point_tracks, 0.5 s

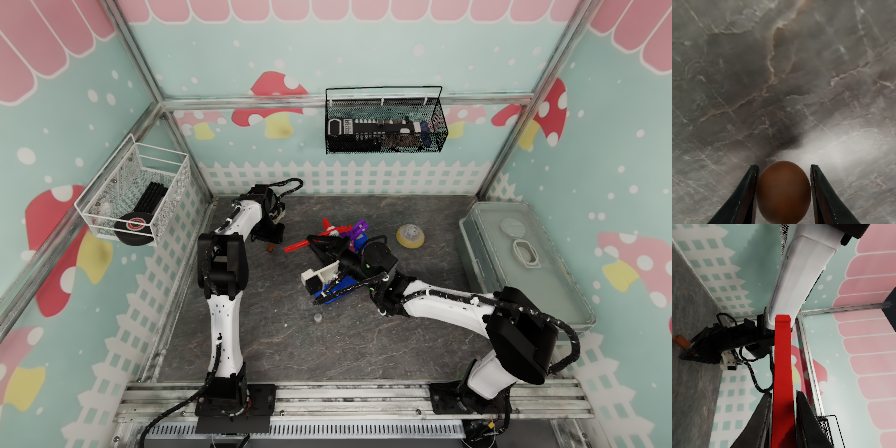R -60 45 722, -85 -45 29, 9 -65 -75, 17. L -224 58 1042, 8 47 88, 95 23 -21, 38. Camera 883, 0 -63 -78
0: (353.5, 265.2, 0.687)
1: (312.0, 246.2, 0.736)
2: (312.4, 237.3, 0.708)
10: (264.3, 224.6, 0.936)
11: (281.5, 241.9, 1.036)
12: (267.0, 238.0, 1.048)

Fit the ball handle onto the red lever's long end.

0: (353.6, 265.2, 0.687)
1: (312.1, 244.9, 0.731)
2: (312.4, 238.7, 0.712)
10: (258.9, 229.1, 0.915)
11: (284.4, 232.7, 1.021)
12: (271.4, 227.3, 1.038)
